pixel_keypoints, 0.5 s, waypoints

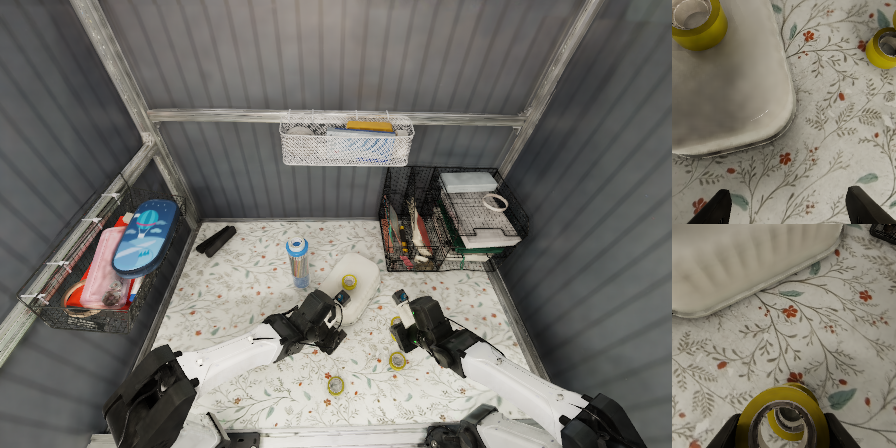R 185 295 810, -28 13 95, 88 -35 31, 48. L -7 288 790, 43 23 87, 68 55 -48, 71. Camera 871, 2 -67 -74

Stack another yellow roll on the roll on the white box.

R549606546525601544531596528 L459743418499762401481705426
